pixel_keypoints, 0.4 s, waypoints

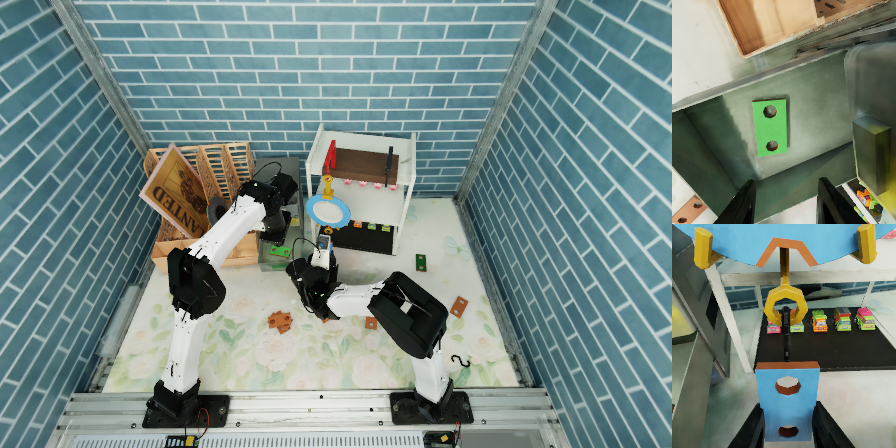R -31 89 927, 16 -54 82, 98 15 -10, 34. L -174 42 936, -2 45 89, 21 -87 44, 45. Camera 894, 1 -64 -77

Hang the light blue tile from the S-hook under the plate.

R482579515483538513497542514 L438494500447509498441533502
